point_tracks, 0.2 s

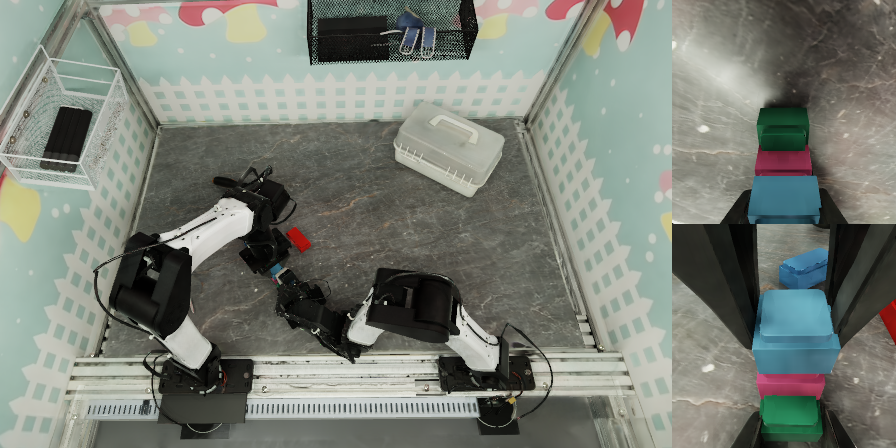R -120 154 996, -59 -43 68, 76 -57 30, 31. L -146 105 971, 11 58 81, 77 -57 30, 31. Camera 948, -2 -50 -86
0: (313.8, 316.5, 0.914)
1: (278.0, 294.1, 0.988)
2: (294.7, 281.2, 1.003)
10: (261.0, 240.6, 0.874)
11: (283.0, 261.8, 0.979)
12: (265.4, 274.8, 0.963)

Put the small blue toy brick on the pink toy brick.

0: (313.6, 316.1, 0.913)
1: (282.7, 289.5, 0.991)
2: (289.3, 284.4, 0.997)
10: (261.3, 242.6, 0.878)
11: (277.2, 268.5, 0.976)
12: (270.3, 273.4, 0.970)
